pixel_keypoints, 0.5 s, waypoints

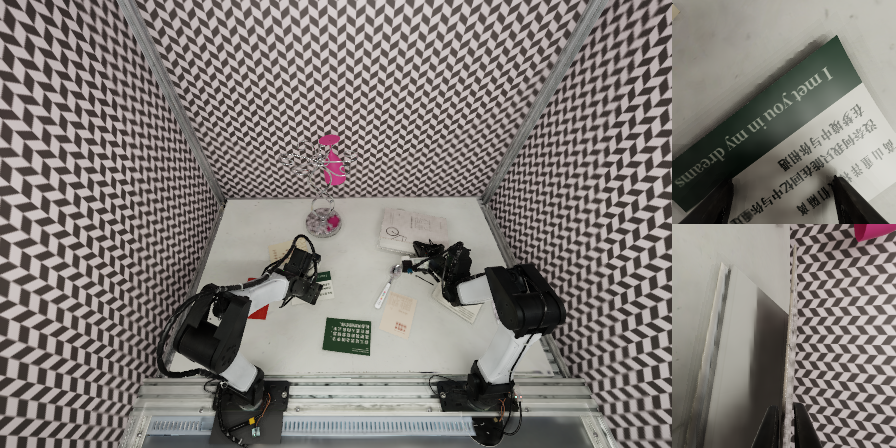R 282 75 958, -41 -49 77, -3 -84 -55, 9. L -93 222 935, 19 30 93, 89 34 -30, 67. Camera 881, -1 -63 -78

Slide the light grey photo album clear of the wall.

R606565504582535496583529502 L447625463470634474441627458
